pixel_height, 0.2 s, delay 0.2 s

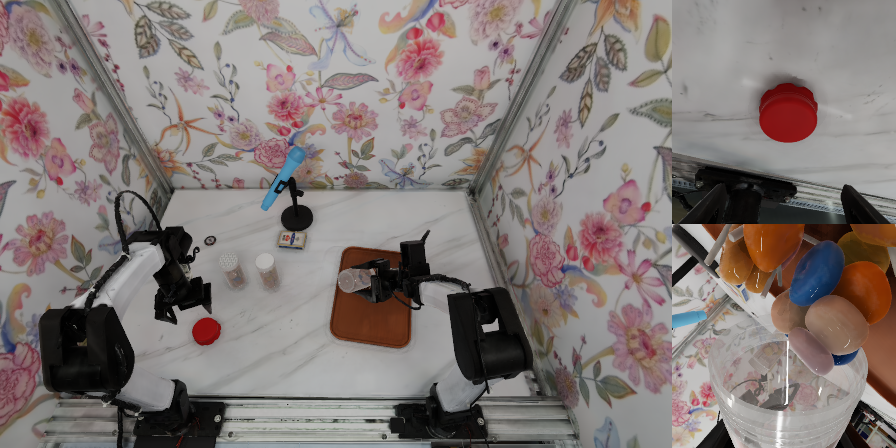R 53 805 456, -84 45 30, 7 64 -77, 63. L -367 785 348, 7 98 -19, 94 0 34, 81. Camera 898, -1 78 63, 100 1 0

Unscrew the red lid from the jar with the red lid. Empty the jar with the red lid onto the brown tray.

R359270115480511510489 L192311114503500501501
